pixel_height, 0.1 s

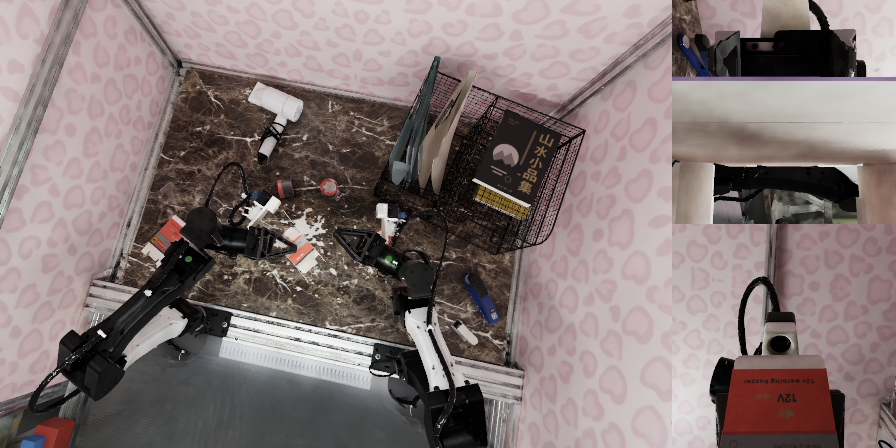R 8 793 118, -88 -9 47, -6 99 8, 77. L -98 785 85, 98 9 -15, 8 -99 -8, 81. Camera 1068, 0 98 18, 100 0 0

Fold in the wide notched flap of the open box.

R338236268500523508457 L279246272498499505489
